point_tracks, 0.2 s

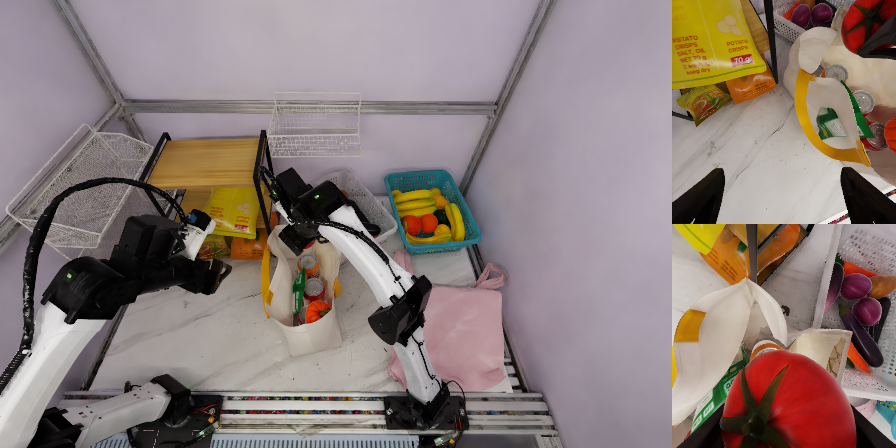R -80 27 776, -16 25 96, 70 -65 28, 72. L -272 85 654, 25 0 97, 92 31 -24, 79. Camera 883, 1 -63 -78
0: (308.2, 223.0, 0.662)
1: (291.6, 246.8, 0.763)
2: (317.9, 222.9, 0.790)
10: (166.4, 271.7, 0.538)
11: (229.5, 271.4, 0.642)
12: (191.8, 255.5, 0.666)

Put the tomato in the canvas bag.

0: (305.1, 231.0, 0.686)
1: (292.4, 253.1, 0.790)
2: (316.9, 231.6, 0.812)
10: (166.3, 271.7, 0.538)
11: (229.6, 271.4, 0.642)
12: (191.7, 255.5, 0.666)
